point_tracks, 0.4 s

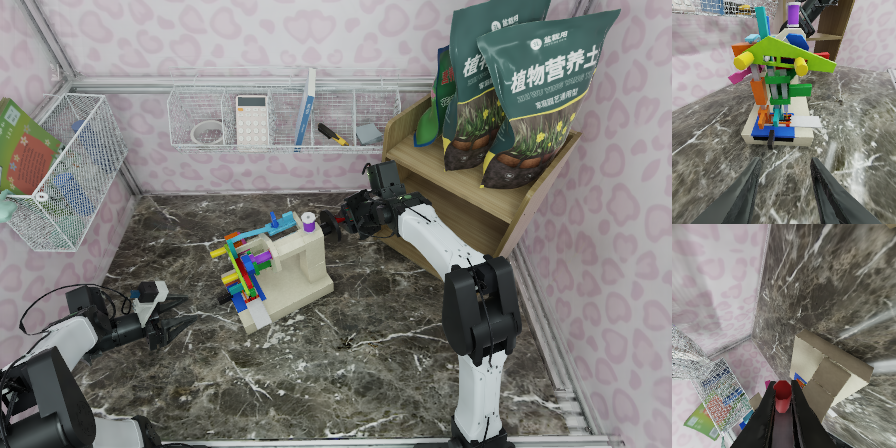R 12 -13 929, -59 8 80, 36 92 17, 16. L -322 183 827, 80 -21 56, 54 65 -54, 49. Camera 879, -1 -64 -77
0: (374.1, 213.4, 0.832)
1: (338.3, 211.8, 0.926)
2: (343.6, 225.3, 0.932)
10: (125.2, 329.0, 0.760)
11: (192.4, 321.5, 0.809)
12: (181.6, 296.9, 0.846)

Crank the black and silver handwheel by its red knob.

0: (370.8, 202.1, 0.818)
1: (335.2, 200.0, 0.911)
2: (339.3, 211.3, 0.918)
10: (125.2, 329.1, 0.760)
11: (192.5, 321.5, 0.808)
12: (181.6, 296.8, 0.846)
